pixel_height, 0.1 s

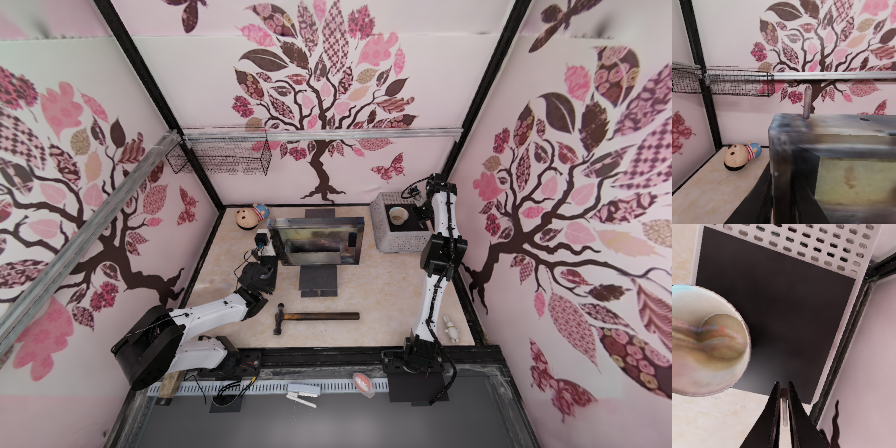R 349 747 654, -5 95 30, 95 -5 32, 10. L -223 609 476, -2 -17 99, 100 1 2, 18. Camera 899, -1 76 65, 100 1 0

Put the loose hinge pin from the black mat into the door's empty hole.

R419218171502500500490 L273233291500500500482
